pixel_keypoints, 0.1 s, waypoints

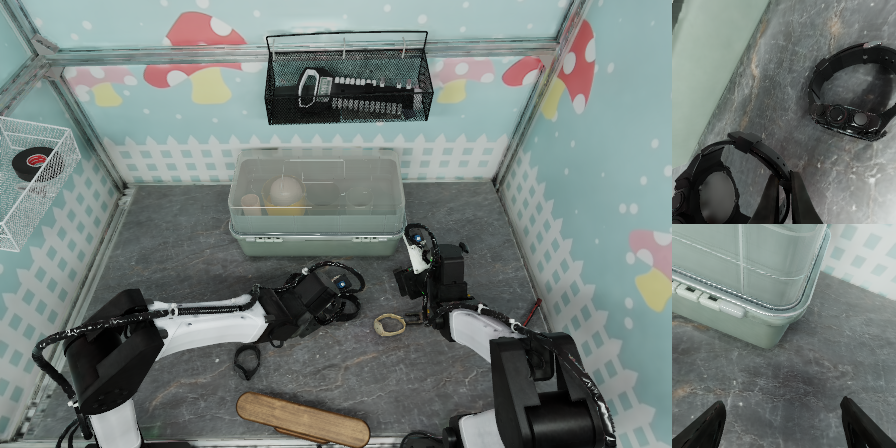R 182 90 922, -15 -30 94, 93 -37 3, 82. L -63 176 903, 11 0 99, 54 84 -6, 8. Camera 886, 0 -62 -78

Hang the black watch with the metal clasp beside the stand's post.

R589585473547582472580546484 L456650460470630466466616463
